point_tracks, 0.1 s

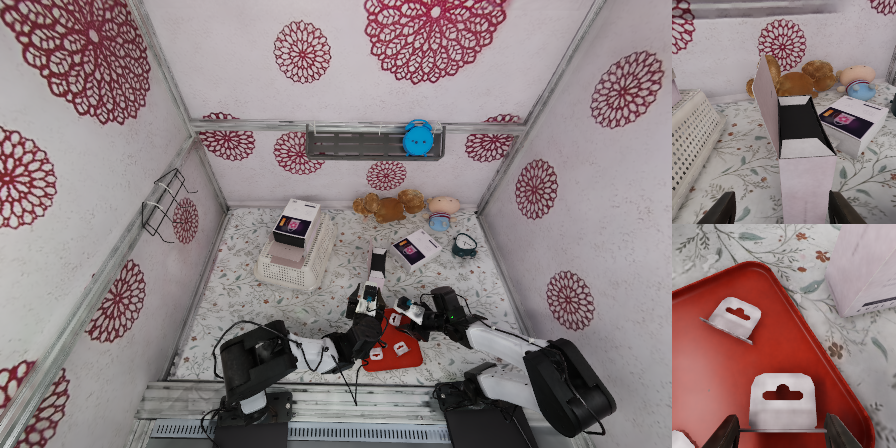R 217 317 908, -65 24 72, 40 -71 59, 50. L 97 199 831, 22 -66 72, 97 20 -11, 55. Camera 937, 0 -65 -76
0: (435.5, 321.6, 0.821)
1: (399.4, 331.0, 0.887)
2: (404.9, 311.4, 0.928)
10: (362.4, 327.7, 0.745)
11: (380.8, 293.2, 0.827)
12: (356.0, 287.6, 0.835)

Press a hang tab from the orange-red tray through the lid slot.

0: (439.1, 314.9, 0.801)
1: (402.5, 325.0, 0.869)
2: (407.5, 307.3, 0.907)
10: (365.5, 322.1, 0.749)
11: (382.4, 286.1, 0.827)
12: (357.0, 282.0, 0.835)
